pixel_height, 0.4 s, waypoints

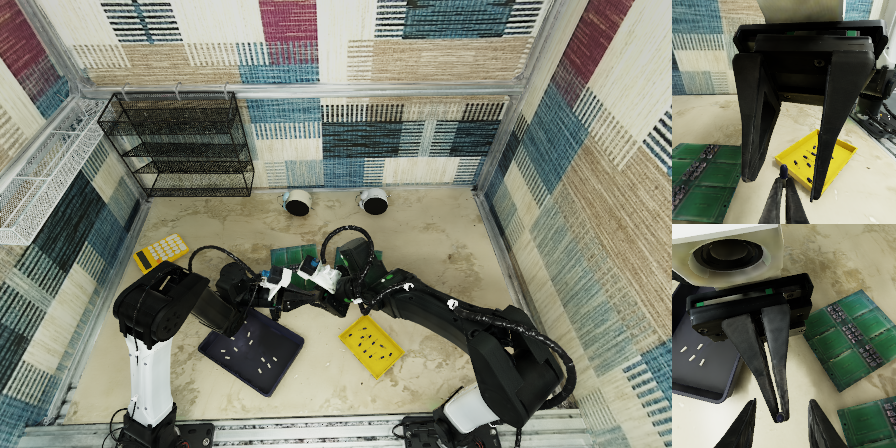R -51 753 402, -71 66 23, 32 1 95, 37. L -66 772 402, 100 0 -6, -6 -2 -100, 3. Camera 884, 0 77 63, 100 1 0

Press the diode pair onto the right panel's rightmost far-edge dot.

R316295134500499501499 L311298112500500500497
